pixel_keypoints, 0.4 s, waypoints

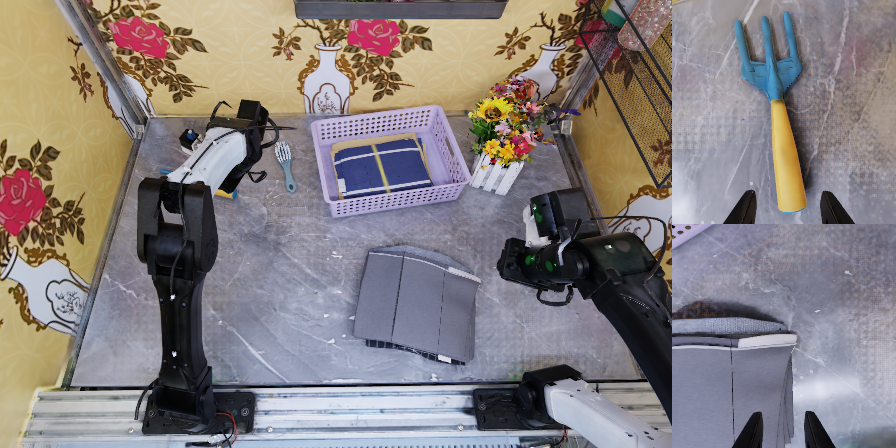R 313 78 737, -7 15 99, 96 27 3, 27. L -269 -107 949, -52 19 83, 39 -81 43, 41. Camera 839, -1 -51 -86

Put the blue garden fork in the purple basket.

R711559500658559500686571500 L392400531377411521366445515
